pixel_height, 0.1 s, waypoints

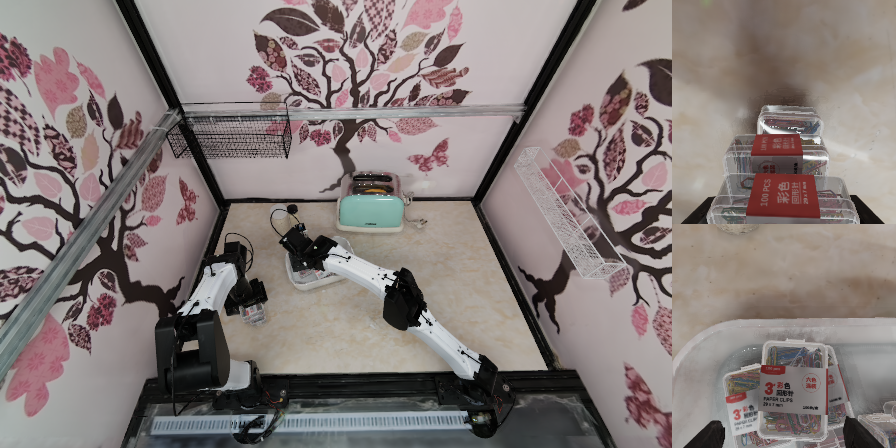R -112 800 522, -18 82 55, 95 -1 31, 70. L -277 807 349, 1 100 0, 91 -1 41, 68. Camera 886, -1 76 65, 100 1 0

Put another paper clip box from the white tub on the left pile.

R308259057499501497501 L251307071500500501490
